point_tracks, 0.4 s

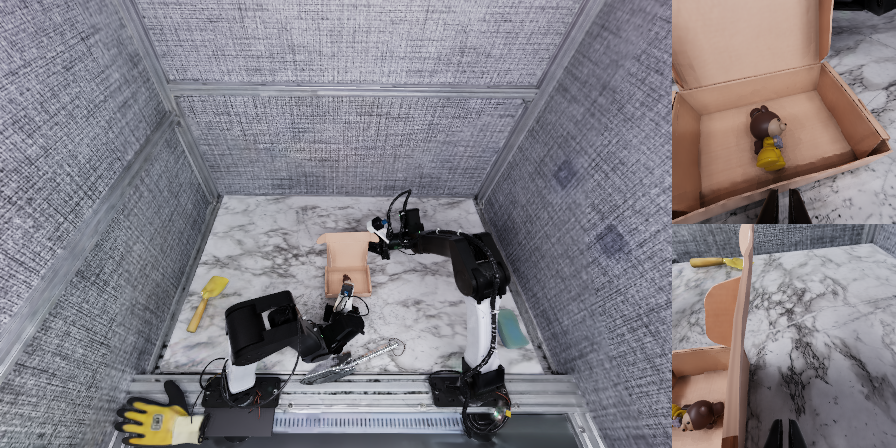R 91 76 962, -95 17 26, 6 -73 69, 4. L 34 239 896, 23 -42 88, 96 23 -14, 7. Camera 881, 1 -64 -77
0: (397.6, 240.9, 0.930)
1: (362.5, 248.9, 0.953)
2: (362.5, 243.4, 0.970)
10: (338.3, 326.4, 0.790)
11: (350.8, 299.8, 0.894)
12: (342.5, 297.5, 0.898)

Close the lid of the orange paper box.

0: (400.5, 248.4, 0.874)
1: (364.0, 256.6, 0.912)
2: (364.3, 250.6, 0.926)
10: (339.3, 326.0, 0.790)
11: (352.5, 299.8, 0.892)
12: (344.6, 297.5, 0.897)
